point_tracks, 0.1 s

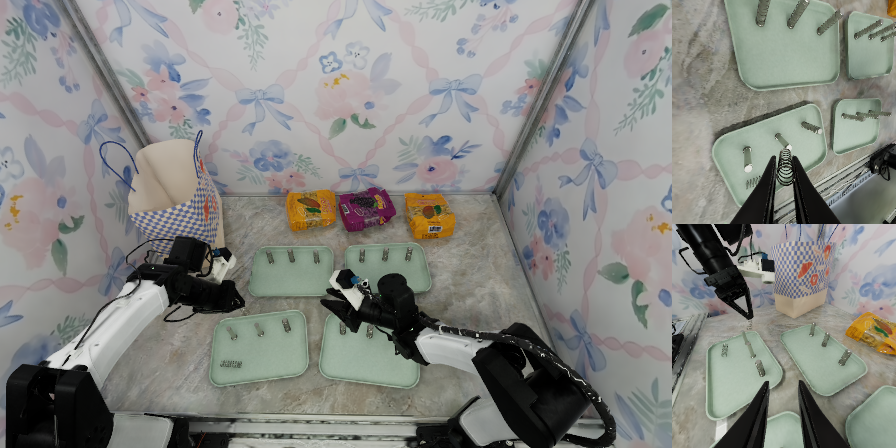R -17 174 805, -87 -13 48, 43 -69 59, 30. L -238 192 827, 44 37 82, 90 -17 -41, 16. Camera 878, -3 -64 -76
0: (375.6, 310.8, 0.747)
1: (324.0, 306.6, 0.790)
2: (333.4, 289.4, 0.820)
10: (200.0, 293.1, 0.728)
11: (243.8, 302.5, 0.819)
12: (232.1, 303.6, 0.834)

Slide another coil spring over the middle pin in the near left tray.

0: (375.4, 310.9, 0.746)
1: (323.6, 306.8, 0.789)
2: (333.2, 289.3, 0.819)
10: (197.0, 299.3, 0.732)
11: (239.0, 306.6, 0.827)
12: (232.6, 307.7, 0.835)
